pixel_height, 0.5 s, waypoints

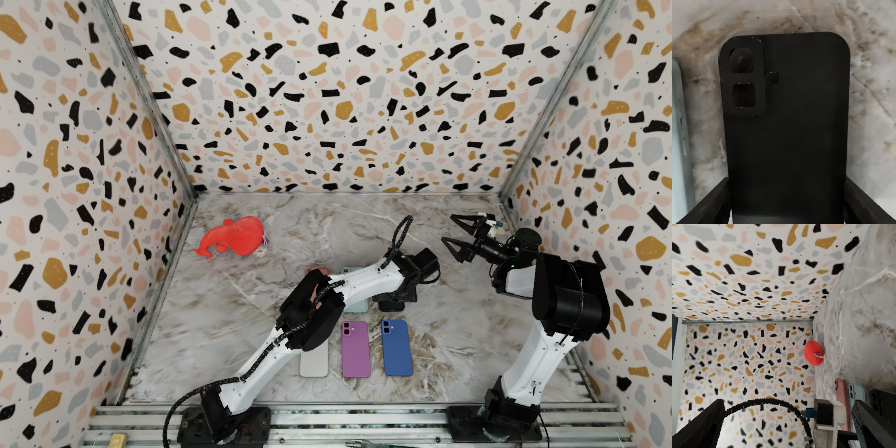R 321 716 579, -80 0 60, -2 100 -2, 94. L 165 876 469, 0 94 33, 100 0 0, 74. Camera 893, 1 77 64, 100 -1 0

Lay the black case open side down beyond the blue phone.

R451230177500500500501 L390294018500499501490
